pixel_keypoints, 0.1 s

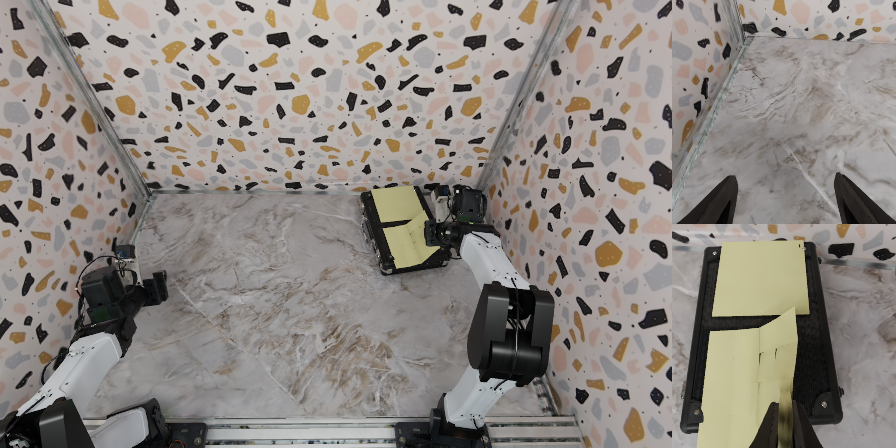R 262 17 945, -10 -4 99, 99 -8 10, 8. L -459 129 858, -14 -32 94, 99 -10 11, 70. Camera 887, 2 -64 -77

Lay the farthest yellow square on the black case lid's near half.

R620520528596515524603514524 L294617500331575500297582501
